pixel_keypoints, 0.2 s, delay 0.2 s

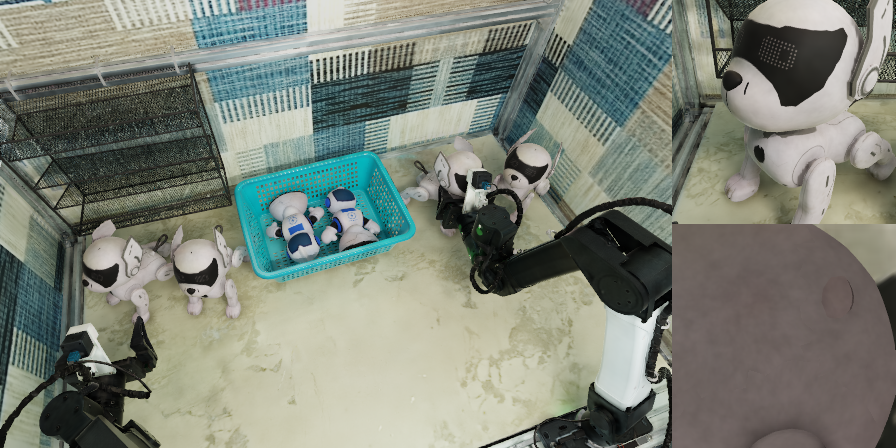R 275 -77 932, -10 -75 65, 99 -4 10, 71. L -394 188 727, -25 -73 63, 97 -22 13, 91. Camera 823, 1 -57 -82

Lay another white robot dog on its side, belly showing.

R641500475613437476635436472 L270761500311646500243672499
